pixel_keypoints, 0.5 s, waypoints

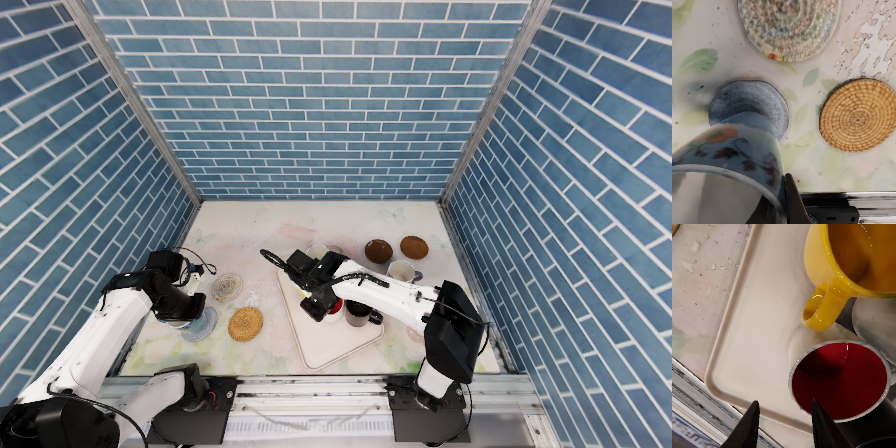R -46 242 680, -12 60 79, 65 -56 52, 36. L -397 257 676, 0 56 83, 100 0 0, 6. Camera 801, 1 -64 -77

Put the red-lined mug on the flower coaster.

R487604510480636514492617506 L339615499365633500359633500
